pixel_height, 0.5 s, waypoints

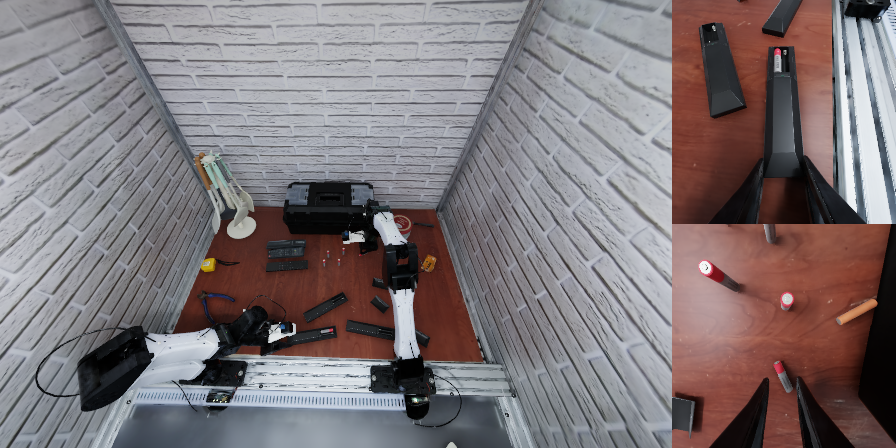R 111 888 586, -26 97 1, -1 -1 100, 29. L -175 918 227, 70 70 11, 16 0 -99, 40. Camera 932, 0 77 64, 100 1 0

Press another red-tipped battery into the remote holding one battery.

R362251037498500501501 L288339014500500500490
